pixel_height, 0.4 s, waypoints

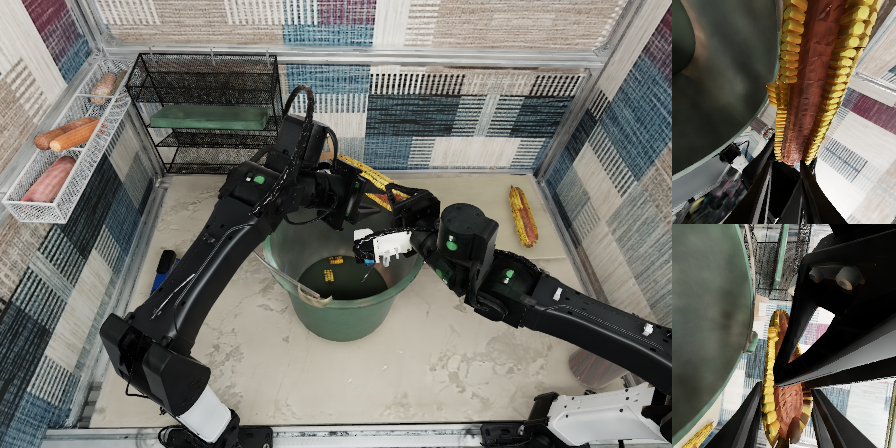R 106 529 471, -44 14 89, -15 -98 8, 47. L 74 519 461, 81 51 30, 29 -78 55, 28. Camera 885, 1 79 62, 100 -1 0

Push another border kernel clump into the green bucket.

R385206349498491497456 L366208361499500503503
